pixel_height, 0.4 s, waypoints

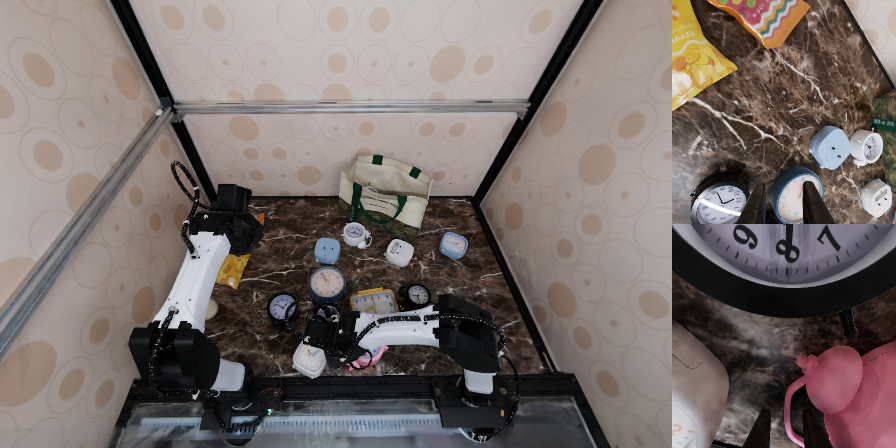R 24 862 220, -4 100 9, 93 0 37, 22. L -229 642 476, 3 86 51, 67 -40 62, 23. Camera 882, 1 77 64, 100 -1 0

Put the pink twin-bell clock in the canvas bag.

R342356010500500499499 L254238240500500500501
